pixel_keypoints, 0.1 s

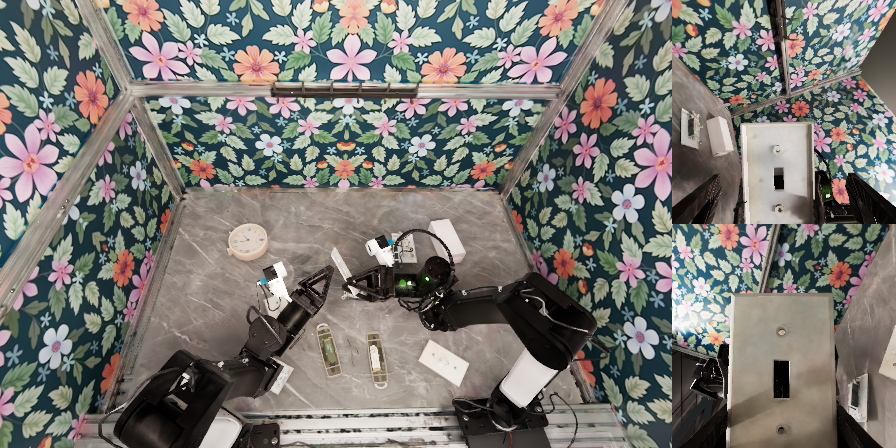R 31 135 780, -99 -3 -10, -10 34 94, 66. L -21 115 775, 60 -74 32, 11 -32 -94, 91. Camera 923, 2 -61 -79

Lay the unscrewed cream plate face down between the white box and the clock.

R565591500515585526512590477 L456644502493570500489585507
